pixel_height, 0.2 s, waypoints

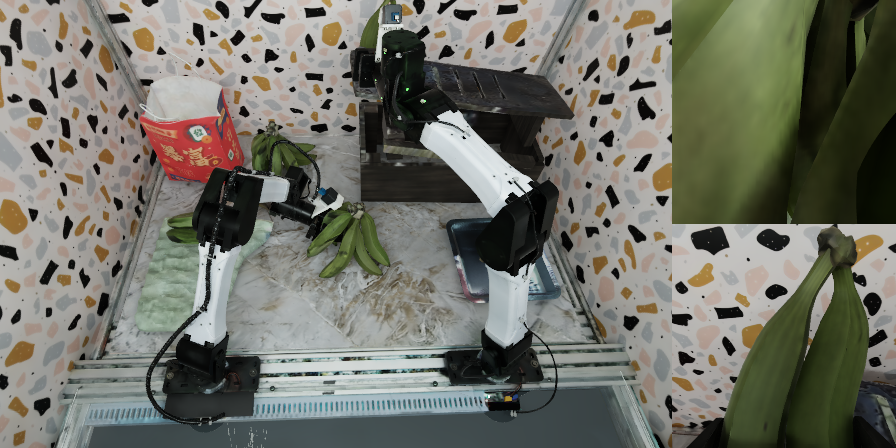R 88 429 728, -12 11 99, 99 5 11, 72. L 24 804 527, 92 28 -28, -26 -11 -96, 61. Camera 851, 0 83 56, 100 0 0

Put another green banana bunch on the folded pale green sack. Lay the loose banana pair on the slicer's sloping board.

R379047433503500502493 L343228052497499498493
